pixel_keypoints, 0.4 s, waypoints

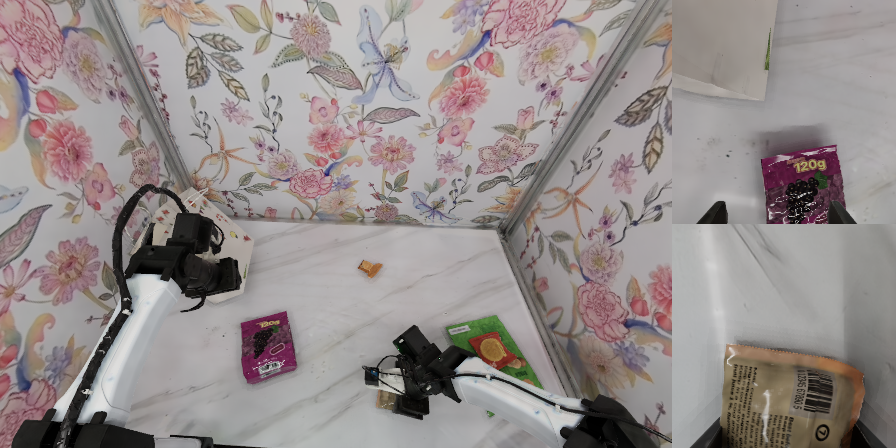R 150 416 734, -30 64 71, 14 -70 70, 66. L -257 136 704, 6 30 95, 98 -21 1, 57. Camera 834, 0 -69 -72

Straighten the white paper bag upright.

R585736499561781504561730496 L339553462389561463360572473
